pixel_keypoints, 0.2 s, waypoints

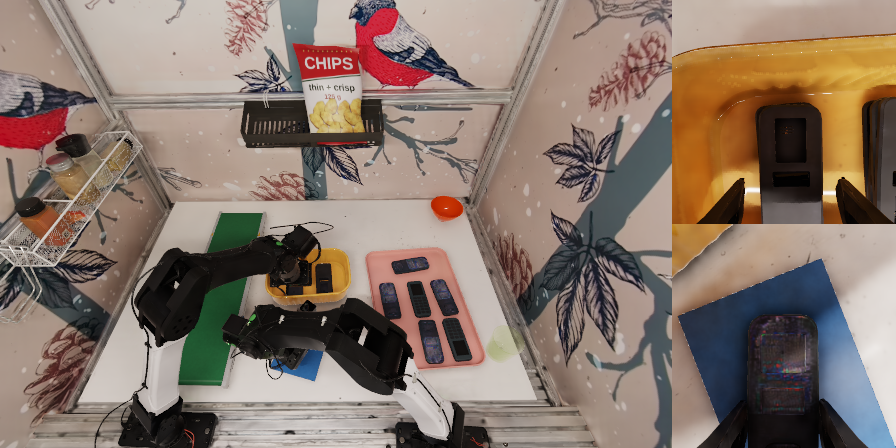R -101 316 830, 24 36 90, 81 44 -39, 46. L -126 165 951, 0 38 93, 100 -4 2, 62. Camera 847, -1 -68 -74

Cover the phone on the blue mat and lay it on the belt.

R444680499454672497470691501 L453570501470584501445586501
